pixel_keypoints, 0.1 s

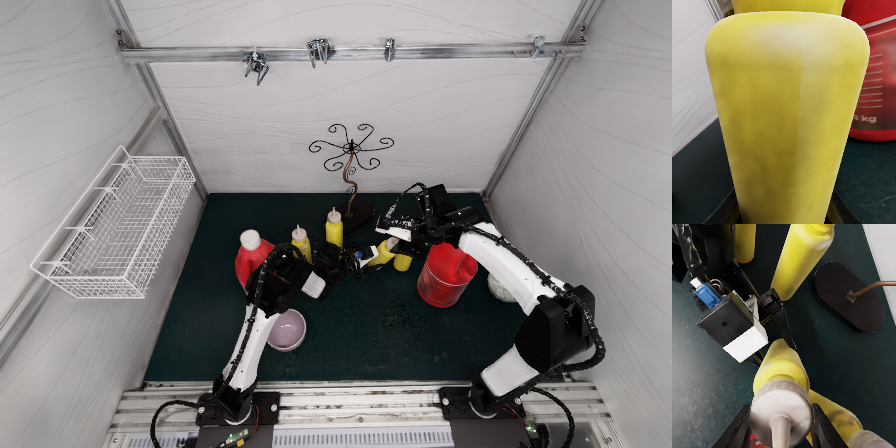R 168 55 835, -46 26 85, 27 -87 41, 42. L 138 105 953, 94 -23 26, 31 90 -32, 48. Camera 880, 0 -64 -76

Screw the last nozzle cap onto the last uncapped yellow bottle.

R588520498554533512567517505 L508564500547562502540536499
